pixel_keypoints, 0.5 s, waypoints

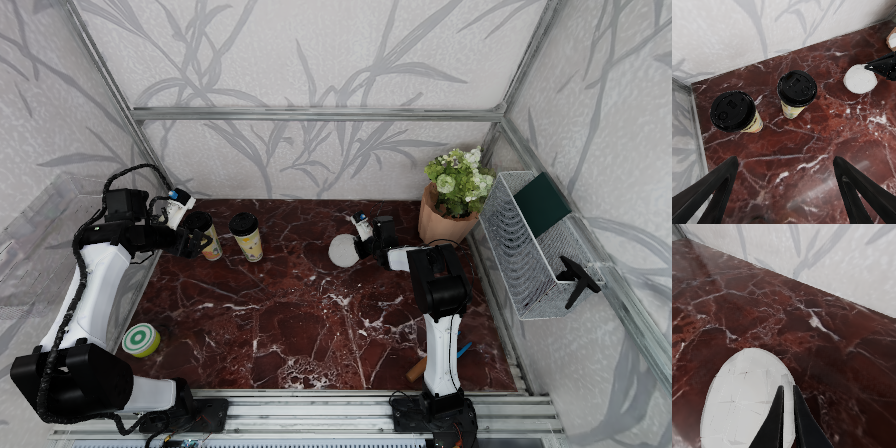R 73 52 1057, -45 -15 88, 82 -45 35, 9. L -371 29 793, 30 -1 96, 91 32 -28, 94. Camera 894, 0 -64 -77

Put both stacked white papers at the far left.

R529523541510518542514515538 L319520500377528499341505501
